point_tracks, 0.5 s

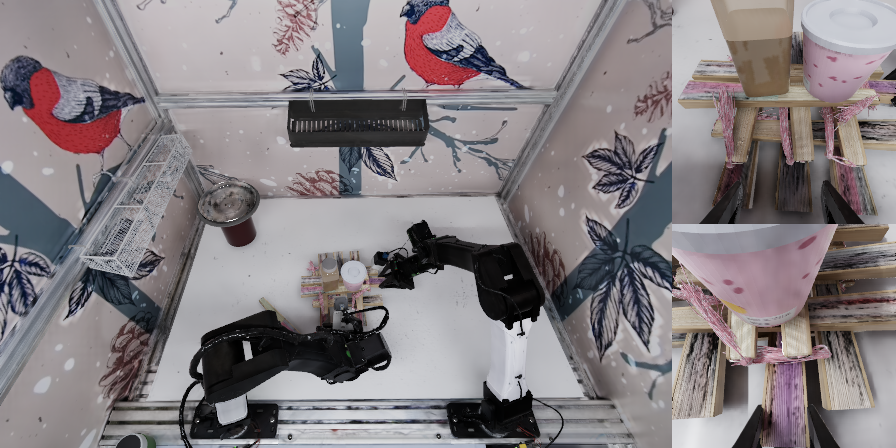R 145 178 980, -69 48 54, 0 -75 66, 31. L 12 266 877, -8 -31 95, 99 -8 6, 56. Camera 895, -1 -63 -77
0: (414.6, 265.5, 0.915)
1: (383.5, 288.5, 0.963)
2: (381.8, 274.2, 0.997)
10: (345.0, 349.2, 0.764)
11: (353.7, 318.2, 0.880)
12: (326.6, 321.0, 0.875)

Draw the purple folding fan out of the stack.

0: (414.6, 265.5, 0.915)
1: (383.4, 288.2, 0.964)
2: (381.9, 274.5, 0.996)
10: (349.1, 346.8, 0.763)
11: (357.6, 315.0, 0.878)
12: (330.1, 318.0, 0.874)
